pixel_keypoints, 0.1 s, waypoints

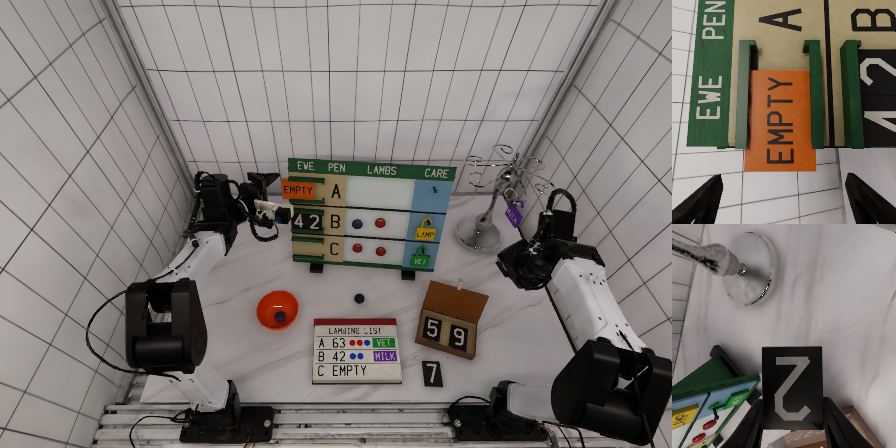R 430 108 838, 0 19 98, 49 85 -17, 43. L -156 -80 876, 60 -41 69, -1 86 51, 92. Camera 885, -1 -65 -76

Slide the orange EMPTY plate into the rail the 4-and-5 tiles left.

R698558499664550498676577500 L410476512447480513444419508
